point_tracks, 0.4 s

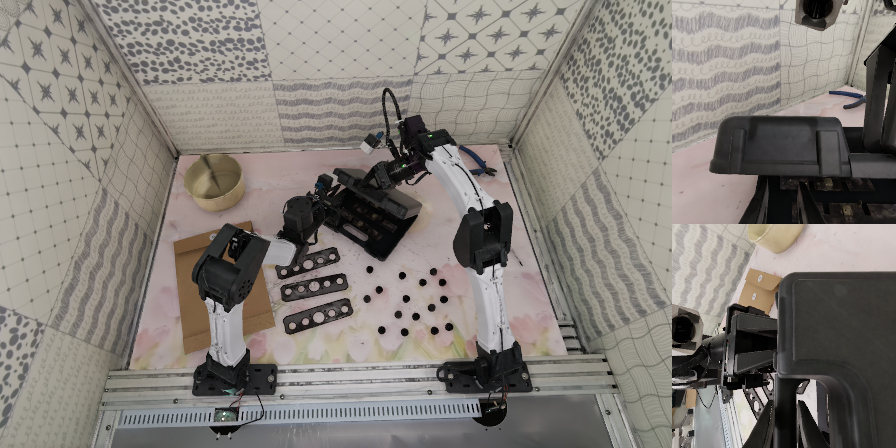R 73 -97 980, -82 37 44, 43 -11 90, 17. L 11 -92 1026, 58 -64 50, 81 49 -31, 21. Camera 977, -2 -51 -86
0: (404.5, 167.2, 0.928)
1: (361.1, 187.3, 0.964)
2: (366.2, 187.0, 0.997)
10: (313.3, 218.2, 0.967)
11: (346.0, 194.2, 1.020)
12: (334.0, 187.3, 1.033)

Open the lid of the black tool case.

0: (404.4, 167.4, 0.930)
1: (362.5, 187.5, 0.975)
2: (365.3, 187.2, 0.992)
10: (314.7, 217.8, 0.966)
11: (347.3, 193.8, 1.020)
12: (335.7, 187.1, 1.032)
